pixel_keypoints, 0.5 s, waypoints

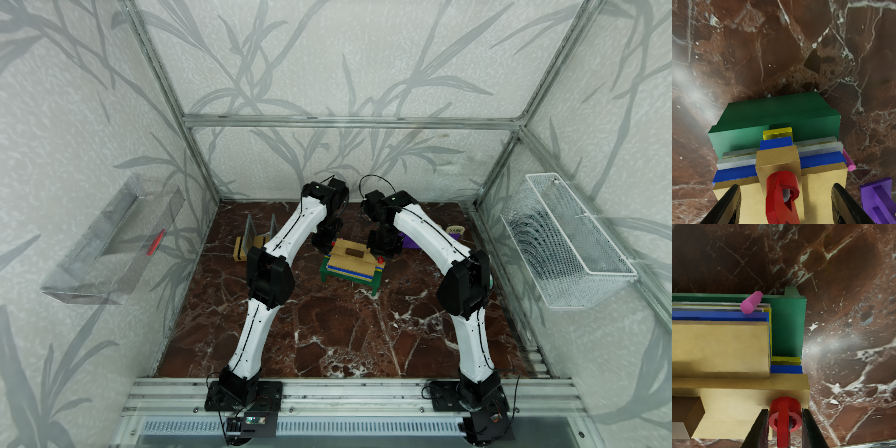R 144 107 872, -1 64 77, 96 21 -16, 21. L -22 66 901, 6 58 81, 38 -77 52, 58. Camera 886, 1 -64 -77

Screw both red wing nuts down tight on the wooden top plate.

R551516500542549498548551502 L490499502494514507492548496
